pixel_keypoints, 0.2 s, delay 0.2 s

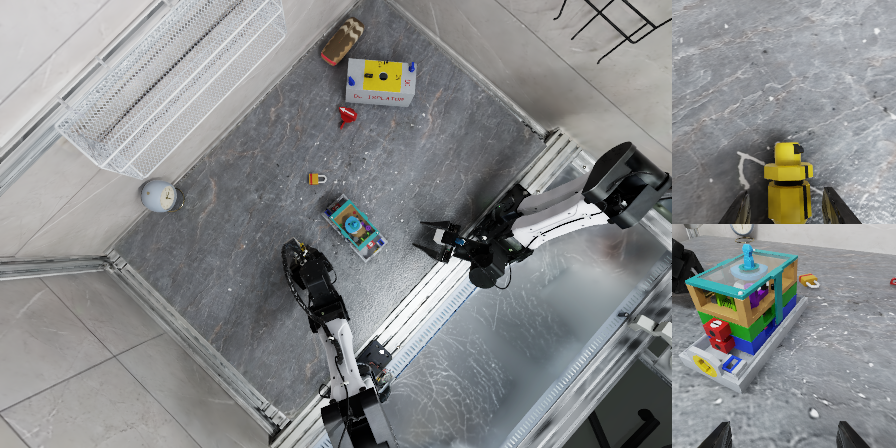R 231 30 855, -89 -30 35, 35 -94 7, 60. L -94 84 895, -39 -50 77, 82 -57 4, 42. Camera 928, 0 -7 -100

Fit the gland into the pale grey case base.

R630539500580535500590498500 L483584512475536511460552510
